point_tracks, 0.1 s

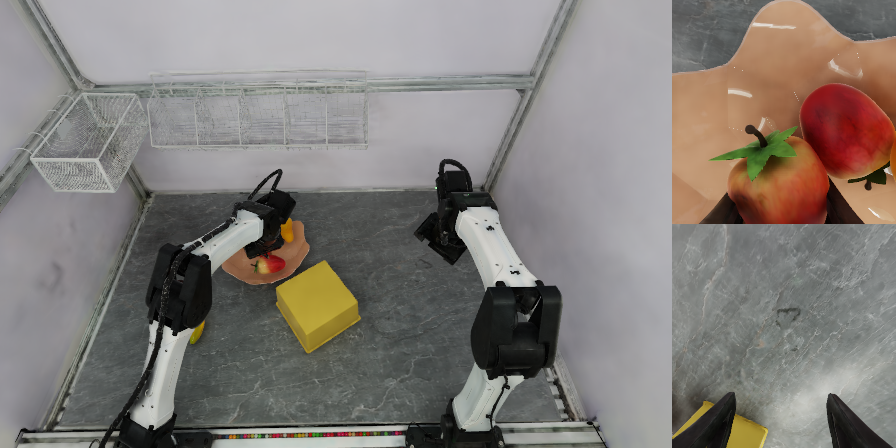R 242 56 891, 0 36 93, 75 62 -24, 66. L -221 64 1027, -33 27 90, 86 -32 41, 46. Camera 892, -1 -63 -77
0: (448.9, 230.0, 0.779)
1: (420.7, 235.9, 0.901)
2: (449.3, 258.2, 0.881)
10: (264.5, 236.7, 0.919)
11: (268.9, 242.7, 1.041)
12: (246.8, 250.8, 1.014)

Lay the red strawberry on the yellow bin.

0: (448.9, 230.0, 0.779)
1: (420.7, 235.9, 0.902)
2: (449.3, 258.2, 0.881)
10: (261.9, 232.9, 0.901)
11: (266.7, 238.8, 1.023)
12: (245.7, 246.6, 0.999)
